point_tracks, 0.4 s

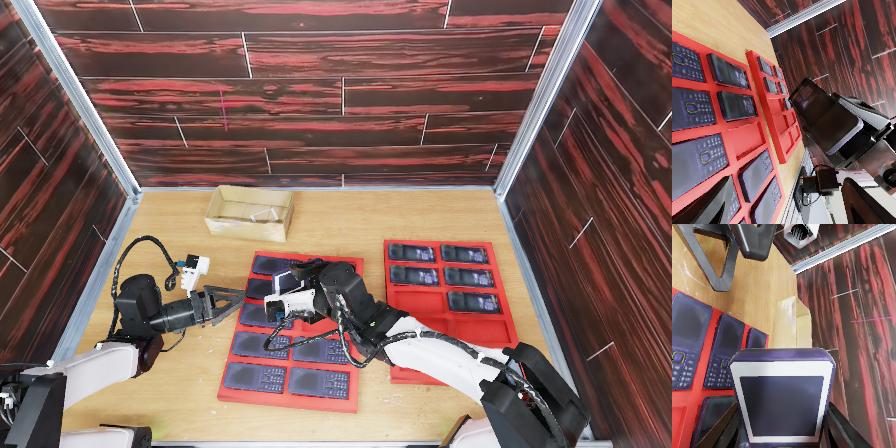R -83 118 793, -67 -24 71, 1 -95 -31, 53. L -205 157 802, 92 -20 34, 26 -35 -90, 76. Camera 879, -1 -63 -77
0: (334.4, 303.6, 0.708)
1: (296.2, 297.1, 0.804)
2: (295.6, 264.9, 0.781)
10: (177.1, 315.4, 0.761)
11: (238.6, 295.3, 0.759)
12: (237.3, 303.0, 0.845)

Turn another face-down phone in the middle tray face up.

0: (329.0, 288.8, 0.715)
1: (306.7, 303.5, 0.815)
2: (307.9, 287.7, 0.826)
10: (164.4, 320.1, 0.763)
11: (230.7, 314.9, 0.800)
12: (216.5, 296.9, 0.864)
